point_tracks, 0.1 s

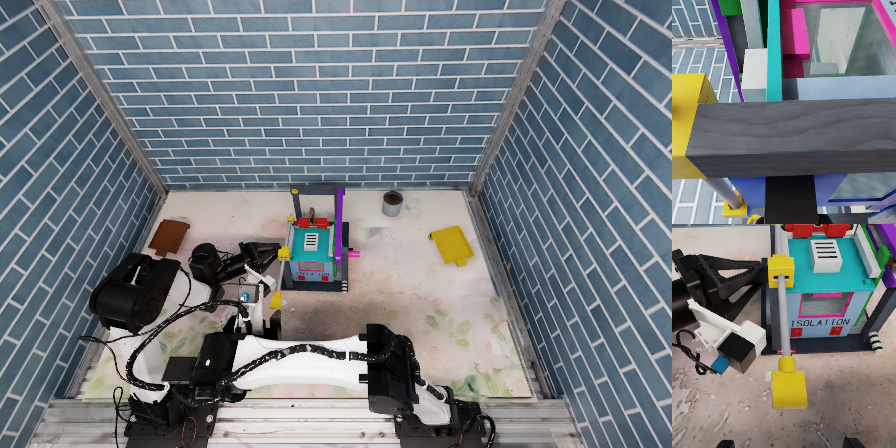R -149 190 679, 9 -33 94, 100 3 -8, 51. L -167 72 905, 88 -36 30, -1 63 78, 22. Camera 875, -2 -63 -78
0: (244.9, 356.0, 0.567)
1: (248.4, 314.0, 0.682)
2: (281.7, 316.0, 0.677)
10: (233.8, 267.0, 0.868)
11: (276.9, 254.1, 0.921)
12: (274.9, 245.5, 0.888)

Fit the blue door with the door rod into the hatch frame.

0: (247.0, 380.3, 0.574)
1: (247.0, 327.5, 0.680)
2: (280.9, 329.0, 0.677)
10: (233.8, 267.1, 0.869)
11: (276.4, 251.9, 0.913)
12: (275.4, 247.8, 0.897)
